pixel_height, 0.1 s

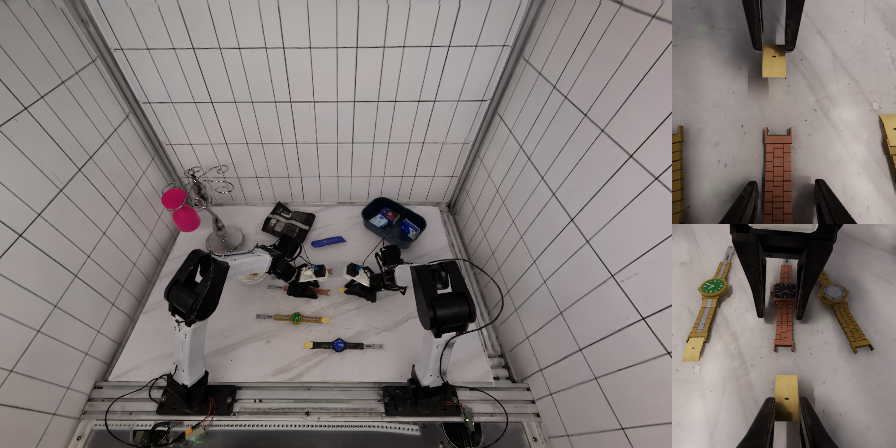R 33 857 458, -84 53 8, 9 1 100, 16. L -81 875 461, 66 74 -12, -12 -6 -99, 40. Camera 891, -1 75 66, 100 1 0

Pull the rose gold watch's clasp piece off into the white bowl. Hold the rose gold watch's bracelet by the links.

R348280085499501499484 L311283105504498492501
